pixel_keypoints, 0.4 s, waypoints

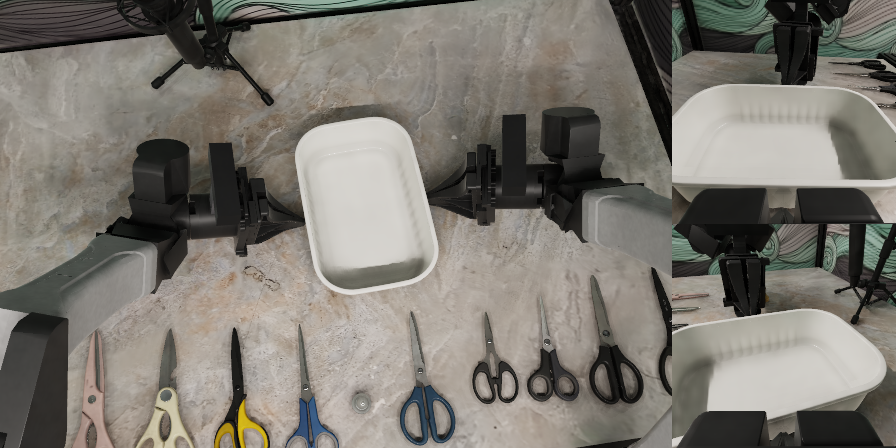R 128 -33 755, -96 -1 28, 11 -93 34, 0. L -55 -2 748, 95 -7 31, 19 92 -36, 0. Camera 735, 0 -33 -94

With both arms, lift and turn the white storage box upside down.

R673469501584479501585459501 L381504500470505499468486499
